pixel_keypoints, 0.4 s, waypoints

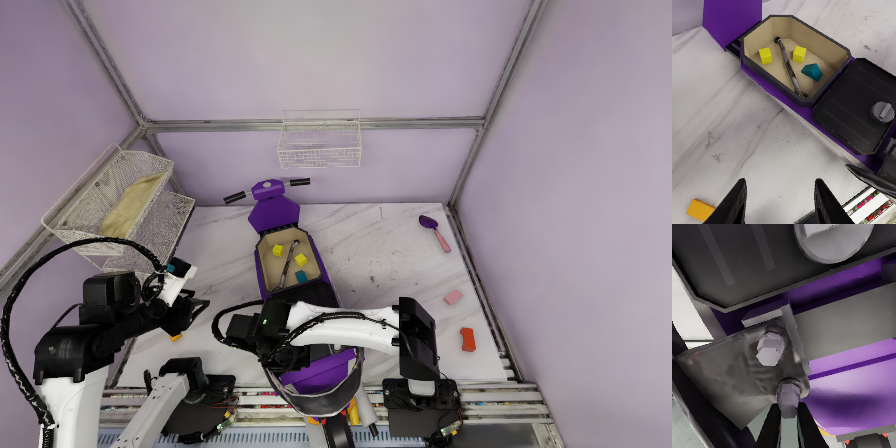R -106 332 662, 1 66 75, 100 -3 1, 12. L -324 175 640, 37 -3 93, 87 38 -33, 41. Camera 869, -1 -65 -76

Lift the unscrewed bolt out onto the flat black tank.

R449681504453708500460701508 L311639500372621500353603500
